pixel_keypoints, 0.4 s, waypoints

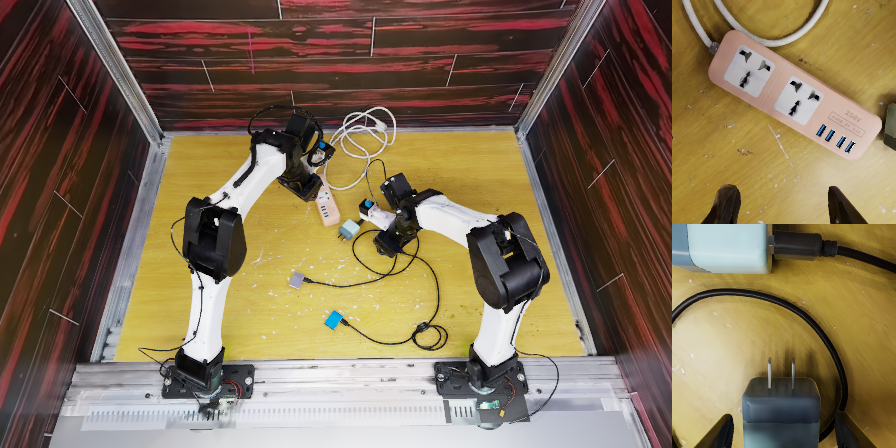R 137 49 1039, -19 36 91, 64 -66 40, 62. L -78 -86 1032, 17 31 93, 76 56 -33, 54. Camera 951, -1 -50 -86

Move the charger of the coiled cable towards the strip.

R567503500544543502560513499 L458421500480461501461441499
